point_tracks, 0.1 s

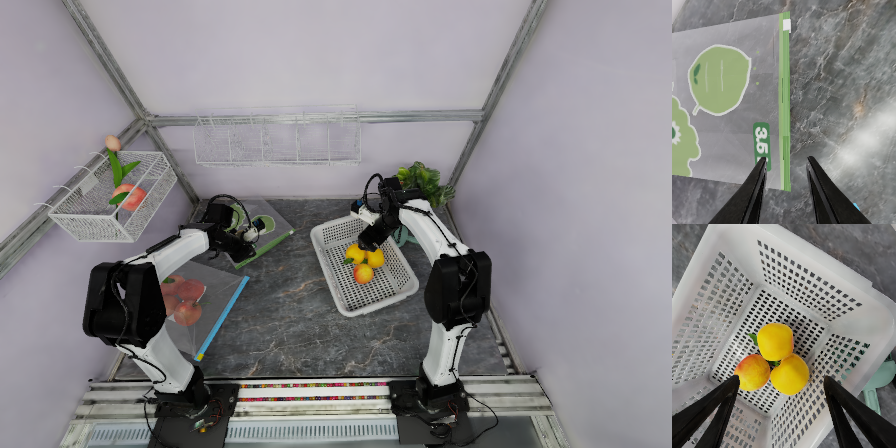R 111 49 799, -34 44 83, 62 -56 55, 90. L -308 93 855, 20 28 94, 66 67 -34, 38. Camera 791, 0 -64 -77
0: (388.1, 222.5, 0.700)
1: (359.9, 248.9, 0.769)
2: (378.0, 229.2, 0.830)
10: (228.2, 243.2, 0.742)
11: (253.6, 255.9, 0.845)
12: (244.9, 244.4, 0.865)

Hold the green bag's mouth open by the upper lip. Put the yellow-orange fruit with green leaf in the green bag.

0: (382.8, 228.7, 0.726)
1: (356.7, 255.5, 0.790)
2: (374.1, 236.3, 0.854)
10: (228.0, 242.2, 0.741)
11: (253.6, 254.7, 0.845)
12: (244.7, 243.2, 0.864)
